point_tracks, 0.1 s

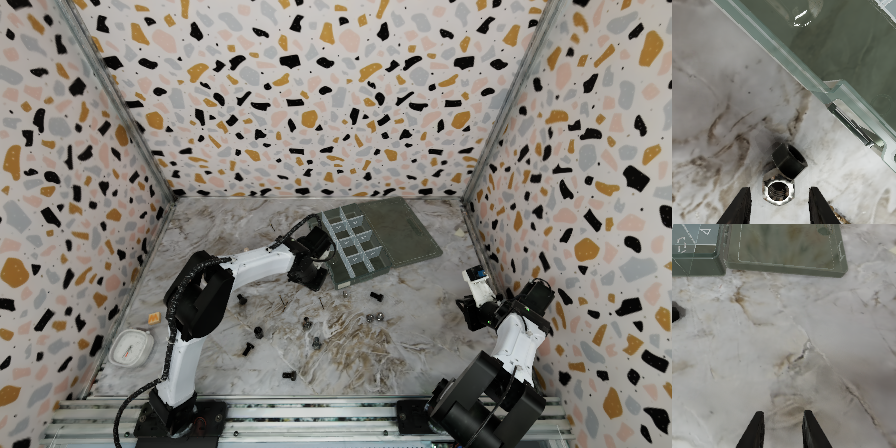R 338 205 829, -25 -7 97, 94 -26 23, 25. L -72 177 962, 12 44 89, 89 35 -29, 35. Camera 883, 1 -65 -76
0: (497.6, 317.4, 0.713)
1: (456.4, 304.0, 0.824)
2: (470.7, 298.7, 0.834)
10: (304.7, 269.5, 0.855)
11: (320.6, 285.2, 0.954)
12: (304.9, 278.0, 0.970)

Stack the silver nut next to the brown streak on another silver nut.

0: (497.6, 317.5, 0.713)
1: (456.4, 304.0, 0.824)
2: (470.7, 298.7, 0.834)
10: (304.3, 273.4, 0.866)
11: (319.8, 288.9, 0.965)
12: (304.1, 281.9, 0.980)
